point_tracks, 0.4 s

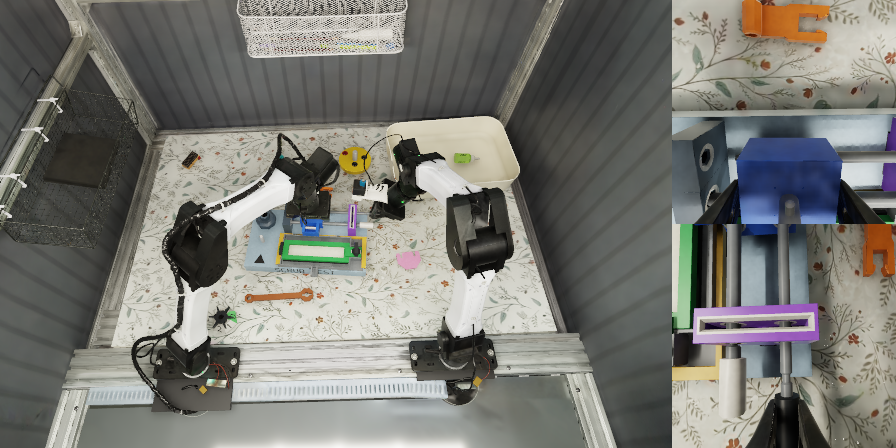R 106 -30 1038, -49 40 77, 8 -86 50, 16. L -64 -30 1026, 6 26 96, 100 5 -8, 60. Camera 959, -3 -50 -86
0: (402.6, 192.3, 0.946)
1: (374.7, 218.6, 1.029)
2: (375.1, 207.5, 1.047)
10: (305.9, 198.2, 0.910)
11: (326.8, 213.5, 1.023)
12: (297.3, 212.1, 1.029)

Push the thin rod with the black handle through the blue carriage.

0: (394.6, 192.2, 0.949)
1: (366.2, 217.2, 1.032)
2: (366.7, 207.3, 1.048)
10: (305.8, 198.3, 0.910)
11: (326.4, 213.7, 1.023)
12: (297.5, 212.3, 1.029)
